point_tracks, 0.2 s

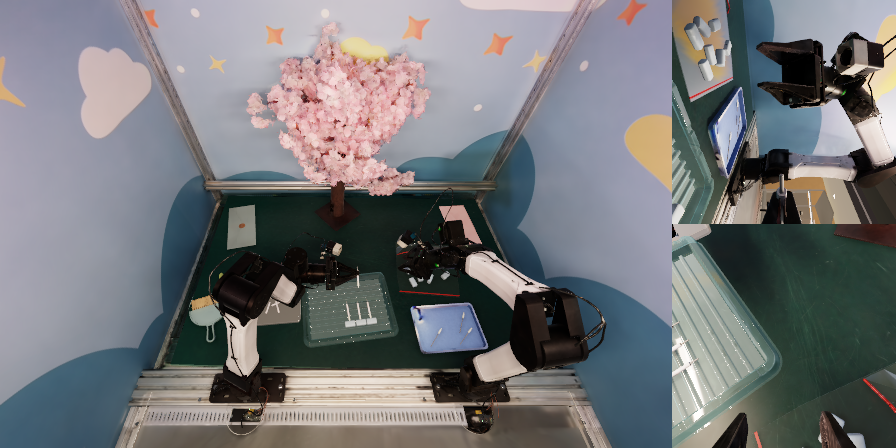R 224 127 887, -64 20 74, 48 -65 59, 48. L 57 153 839, 100 1 0, 1 -64 -77, 4. Camera 883, 0 -63 -77
0: (438.5, 258.9, 0.798)
1: (401.2, 270.7, 0.868)
2: (408.0, 255.4, 0.907)
10: (315.6, 273.4, 0.839)
11: (354.8, 271.8, 0.830)
12: (354.4, 275.7, 0.849)

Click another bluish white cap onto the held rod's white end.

0: (437.1, 256.2, 0.812)
1: (402.3, 269.9, 0.885)
2: (414.4, 262.3, 0.927)
10: (315.6, 273.5, 0.840)
11: (354.8, 272.1, 0.832)
12: (354.4, 275.5, 0.848)
